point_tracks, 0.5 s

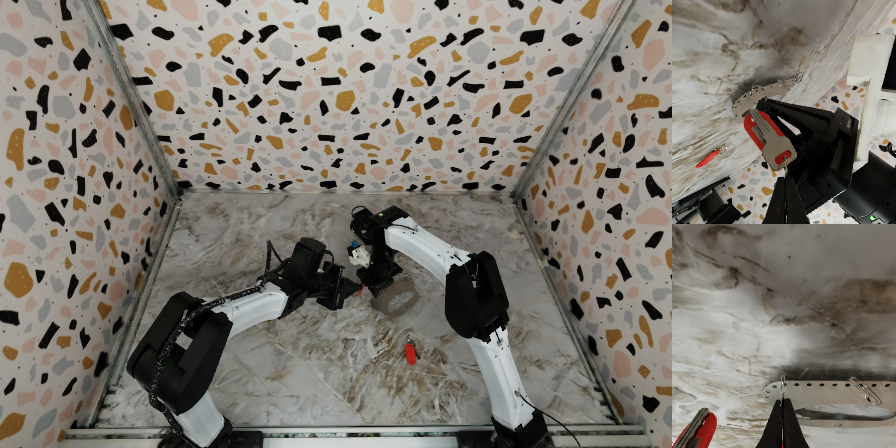R 104 179 939, -4 76 65, 81 -36 47, 2. L 50 151 869, 77 13 62, 19 -98 -3, 2. Camera 875, 2 -64 -77
0: (381.5, 260.8, 0.861)
1: (372.5, 294.4, 0.934)
2: (378.9, 290.6, 0.944)
10: (316.7, 285.0, 0.794)
11: (357.4, 281.8, 0.869)
12: (355.7, 290.6, 0.869)

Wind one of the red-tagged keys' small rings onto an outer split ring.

0: (381.0, 261.5, 0.866)
1: (372.2, 294.5, 0.939)
2: (378.0, 291.2, 0.949)
10: (311.0, 292.7, 0.803)
11: (352.1, 288.9, 0.876)
12: (350.6, 296.9, 0.877)
